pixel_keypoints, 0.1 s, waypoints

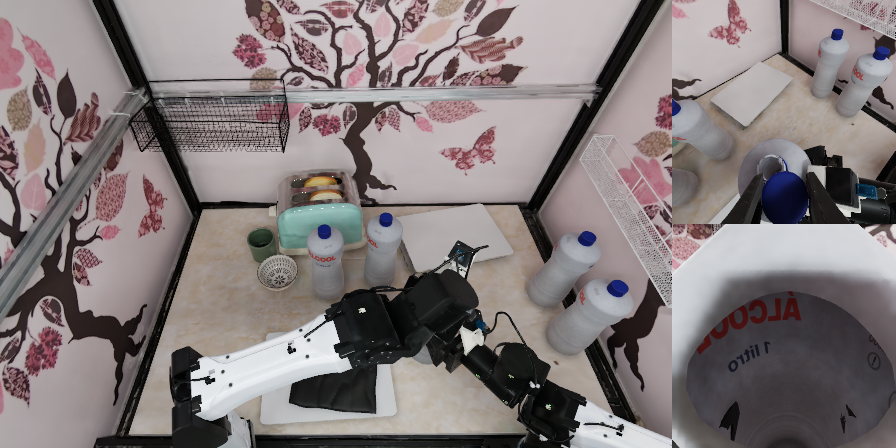R 207 199 755, -59 -52 62, 80 -46 37, 77. L 193 117 629, 56 -16 81, 76 49 -43, 31. Camera 918, -2 -66 -75

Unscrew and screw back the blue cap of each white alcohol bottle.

R647708499589654508609631489 L575645479606608495595598473
